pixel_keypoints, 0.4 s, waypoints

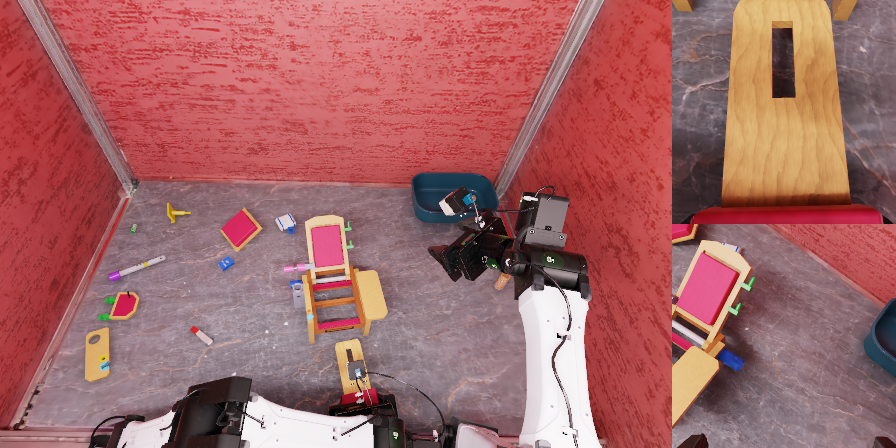R 210 28 717, -43 -16 89, 77 -58 27, 72. L 48 354 766, -7 -4 100, 98 -17 6, 71. Camera 872, 2 -63 -78

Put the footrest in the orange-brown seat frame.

R664544500594545499630500501 L529819511537758511497767506
